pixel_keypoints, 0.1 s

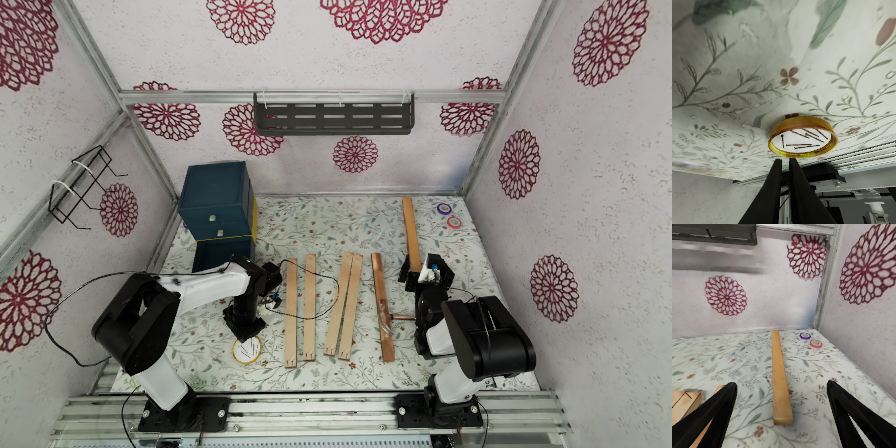R 253 107 858, 16 -71 68, 99 12 -11, 94. L -255 308 816, -24 79 56, 73 53 -44, 7. Camera 872, 0 -64 -77

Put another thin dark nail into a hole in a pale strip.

R590610500 L410630512409675513404668508
